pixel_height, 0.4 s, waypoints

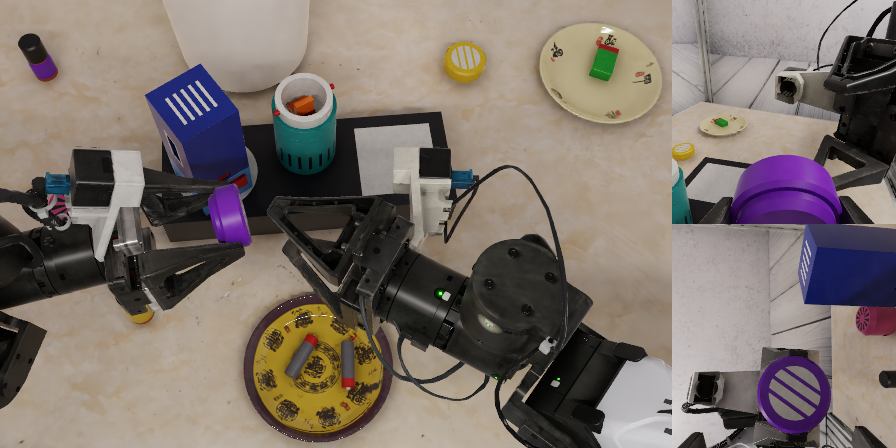R -23 511 225, -87 6 49, 8 100 2, 77. L -84 529 242, 97 -4 25, 24 -7 -97, 51. Camera 745, 2 91 42, 100 -2 0

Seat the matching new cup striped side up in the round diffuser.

R294235232500500499499 L217211229507497497460
